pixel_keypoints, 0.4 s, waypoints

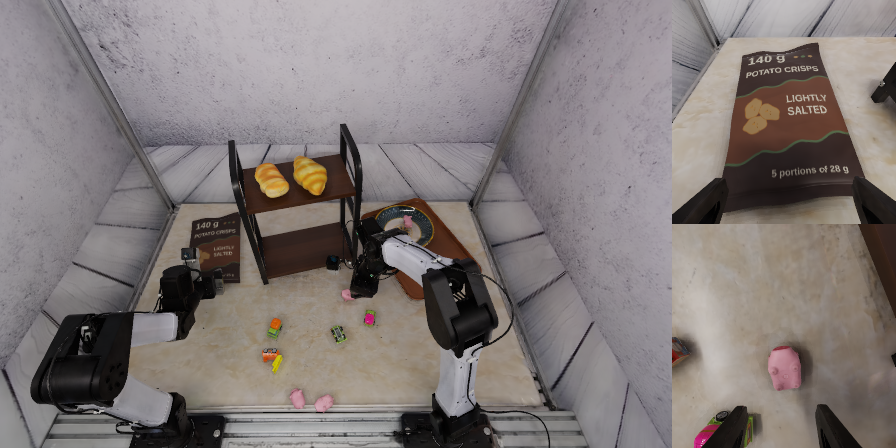R 58 181 928, -32 58 75, 21 -73 66, 47. L -390 145 943, -11 -33 94, 99 -7 10, 87. Camera 886, -1 -66 -75

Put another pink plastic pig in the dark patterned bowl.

R535567505517613504519577508 L355607500
